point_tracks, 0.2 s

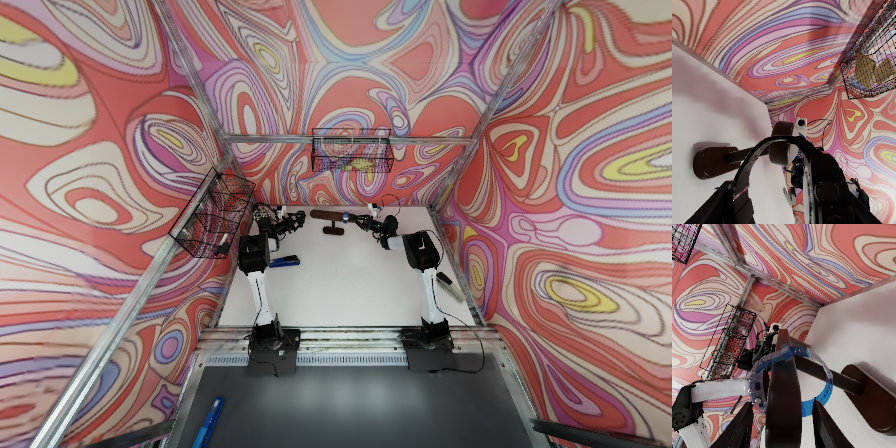R 98 -27 984, -93 -33 14, 7 24 97, 41. L -183 -30 986, 85 -44 30, 11 -42 -90, 64. Camera 896, 0 -62 -78
0: (376.7, 226.6, 0.966)
1: (354.8, 217.3, 0.954)
2: (354.5, 220.4, 1.013)
10: (279.8, 228.5, 0.949)
11: (300.7, 214.6, 0.948)
12: (301.6, 221.7, 1.024)

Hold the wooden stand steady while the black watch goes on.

0: (376.6, 226.4, 0.967)
1: (354.6, 218.1, 0.969)
2: (354.4, 219.6, 0.998)
10: (279.8, 228.5, 0.947)
11: (300.8, 214.5, 0.946)
12: (301.7, 221.5, 1.021)
